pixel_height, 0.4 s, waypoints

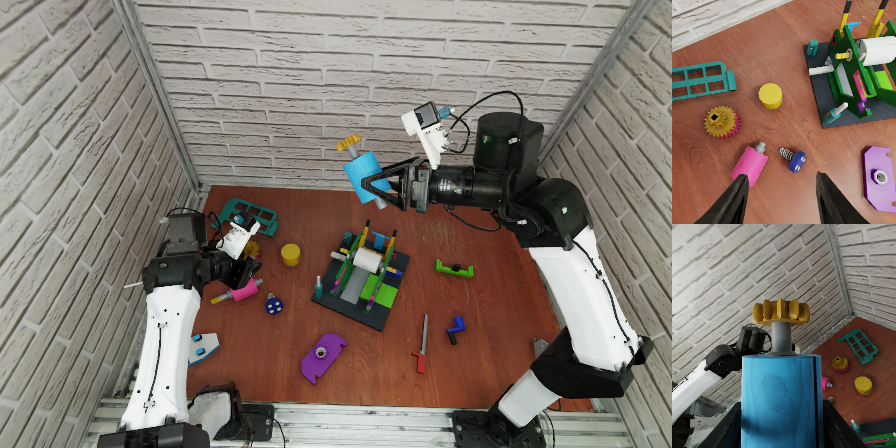R 75 376 381, -92 24 31, 39 48 79, 53. L -173 656 400, 38 73 57, 84 0 -55, 49. Camera 905, 3 79 61, 100 -4 0

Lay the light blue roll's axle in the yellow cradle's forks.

R377164543530502494489 L249260249500500500501
